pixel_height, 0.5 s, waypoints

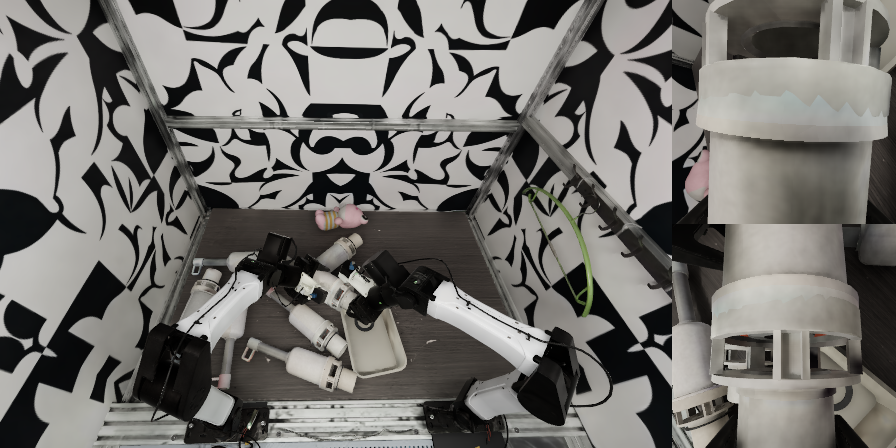R 81 722 332, -46 87 19, 61 15 78, 51. L -20 734 409, 73 65 23, -38 65 -66, 72. Camera 900, 3 76 65, 100 -4 0

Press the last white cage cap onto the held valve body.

R350297196505499514486 L325288169493509495485
